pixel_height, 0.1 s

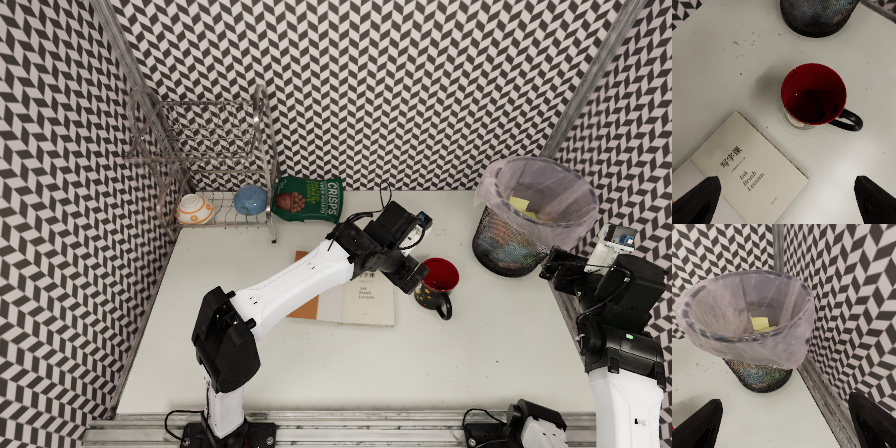R 475 573 380, 35 36 87, 93 0 -37, 90. L 147 662 430, 48 79 39, 63 0 -78, 90. Camera 877, 0 77 63, 100 1 0

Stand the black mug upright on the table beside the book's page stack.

R582259305500500500501 L404262219501500499501
